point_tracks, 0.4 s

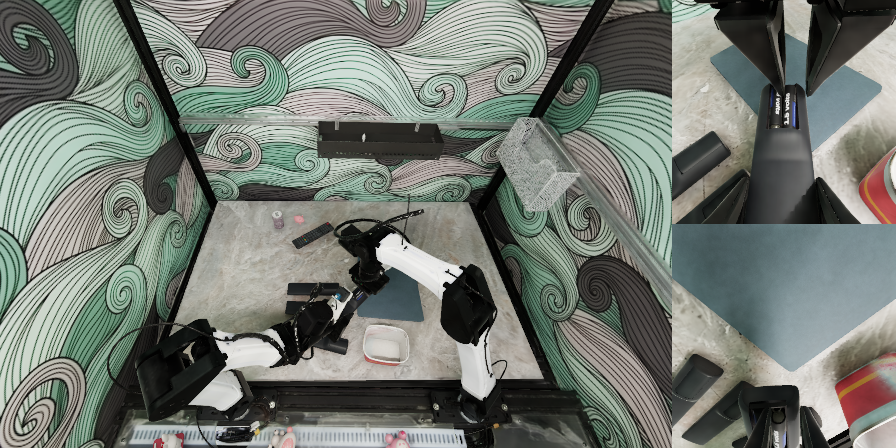R 93 201 871, 0 67 74, 71 52 -48, 21. L 23 255 849, 58 -13 80, 72 54 -43, 44. Camera 901, 2 -64 -77
0: (369.9, 268.2, 0.783)
1: (361.5, 286.1, 0.881)
2: (371.8, 294.8, 0.861)
10: (318.2, 327.6, 0.753)
11: (351.9, 317.9, 0.835)
12: (335.9, 303.3, 0.863)

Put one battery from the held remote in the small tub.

0: (369.5, 266.9, 0.780)
1: (360.1, 284.0, 0.880)
2: (370.3, 292.8, 0.861)
10: (318.7, 327.1, 0.751)
11: (347.1, 311.8, 0.843)
12: (342.1, 307.3, 0.852)
